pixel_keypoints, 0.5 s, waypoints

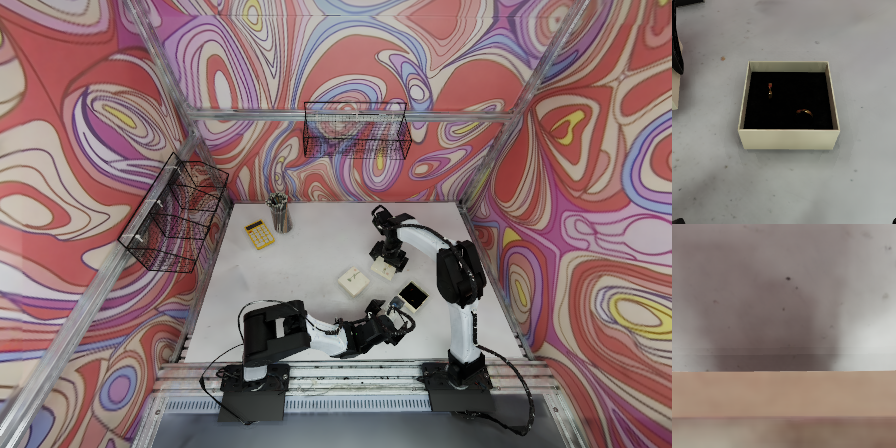R 194 158 966, -1 64 77, 82 44 -36, 86. L 190 295 823, 65 -16 74, 67 59 -46, 91. Camera 907, 0 -63 -78

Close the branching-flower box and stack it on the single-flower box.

R600567398572577405593606409 L538659500571655497544613503
